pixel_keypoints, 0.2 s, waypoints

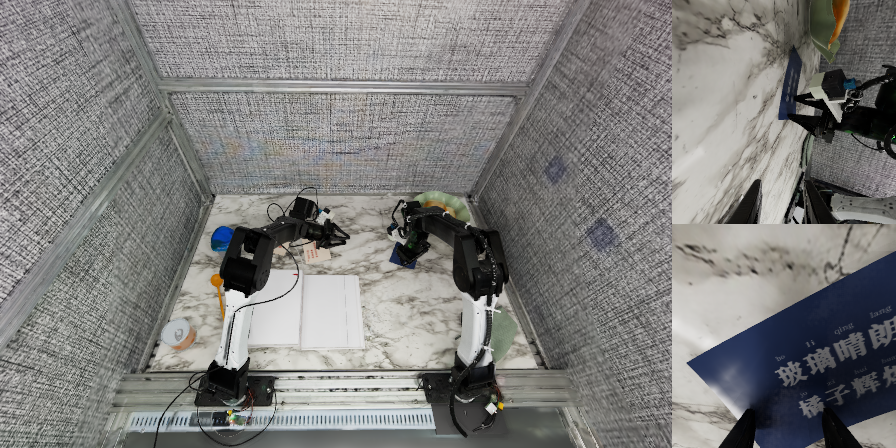R 262 129 1010, -2 62 79, 79 -47 39, 44. L 30 55 979, 91 24 32, 40 -59 -70, 28. Camera 868, 2 -64 -77

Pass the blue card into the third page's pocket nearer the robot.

R579536493565576483577556495 L477511500510519504507528496
